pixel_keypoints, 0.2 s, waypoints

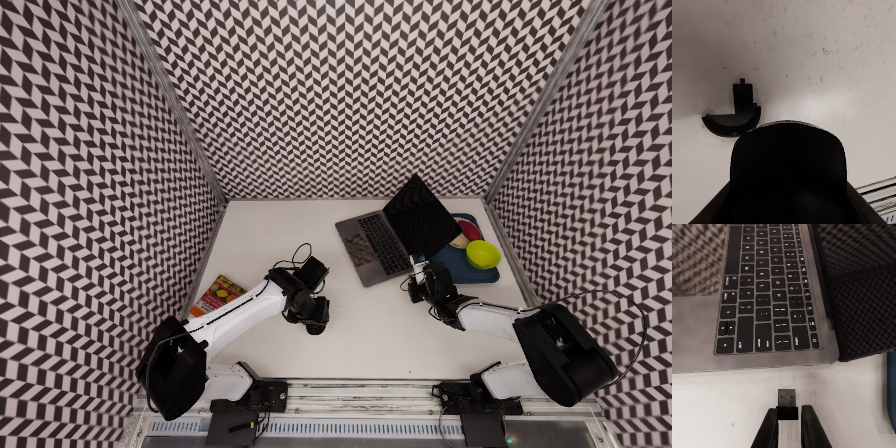R 256 182 905, -16 -14 98, 96 -26 12, 13. L -57 271 796, 25 57 78, 96 -5 -27, 58. Camera 874, -3 -63 -78

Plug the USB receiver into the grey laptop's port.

R596605512578583513584583510 L465628491478654499465652480
